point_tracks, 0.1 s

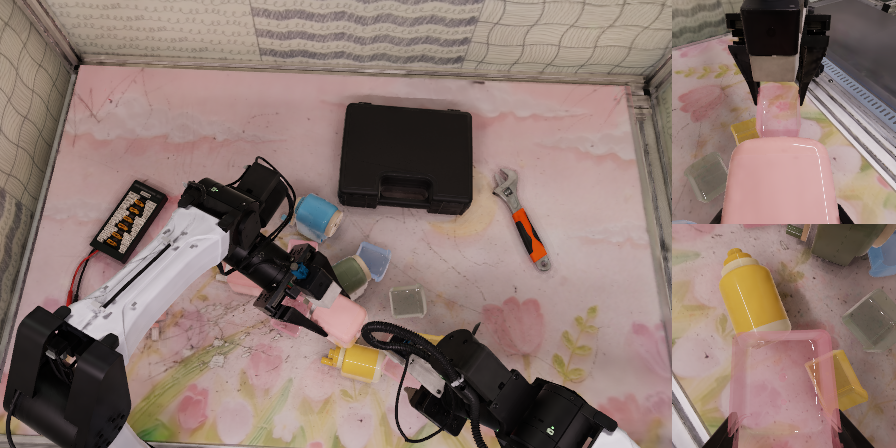R 122 215 762, -40 5 92, 56 -78 29, 54. L -8 120 735, 75 60 26, -53 79 -29, 54. Camera 911, 0 -35 -94
0: (476.3, 395.9, 0.652)
1: (408.7, 398.4, 0.751)
2: (435.6, 353.4, 0.772)
10: (260.6, 260.3, 0.704)
11: (315.2, 334.8, 0.724)
12: (344.3, 289.3, 0.746)

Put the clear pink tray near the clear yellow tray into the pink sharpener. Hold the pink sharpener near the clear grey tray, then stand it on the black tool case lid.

0: (465.1, 387.1, 0.643)
1: (400.3, 375.1, 0.744)
2: (412.3, 354.6, 0.753)
10: (260.6, 260.3, 0.704)
11: (323.6, 321.8, 0.731)
12: (336.4, 301.7, 0.740)
